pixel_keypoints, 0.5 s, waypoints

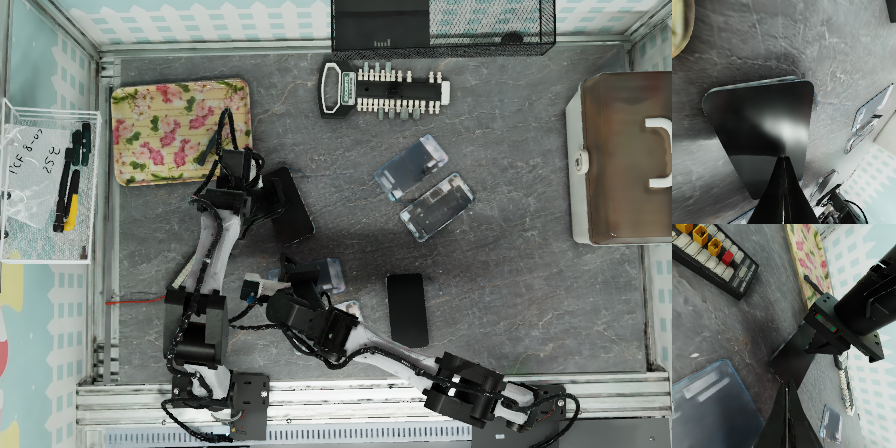R -101 72 1378, -37 -63 68, 22 -77 -60, 0. L -112 -44 1430, 48 -3 87, 81 -36 -46, 0. Camera 1457, 0 -9 -100

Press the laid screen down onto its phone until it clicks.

R470616500449559500451548500 L414469516450472516443477516
